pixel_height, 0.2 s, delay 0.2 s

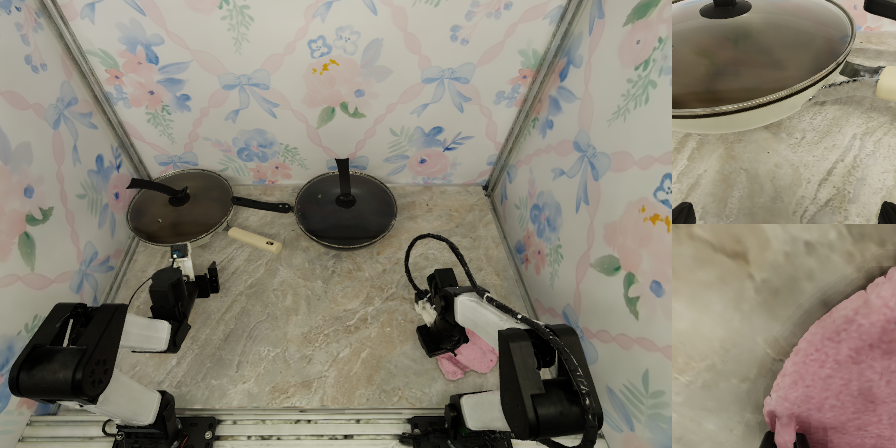R 240 859 321, -1 100 0, 96 1 29, 8. L -365 784 505, -12 37 92, 99 6 10, 93. Camera 875, 0 77 64, 100 0 0

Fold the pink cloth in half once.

R445340067500502499492 L194267091
